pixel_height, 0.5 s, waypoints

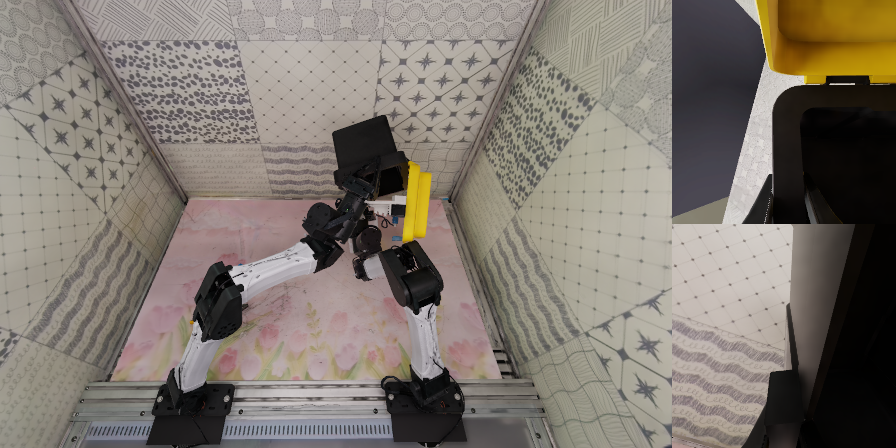R 63 638 648, -9 -39 92, 95 -31 -3, 17. L 94 415 521, 49 -57 66, 23 82 53, 19. Camera 884, 0 77 63, 100 0 0

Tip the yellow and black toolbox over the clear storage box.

R355200221490490504483 L382170447501490503481
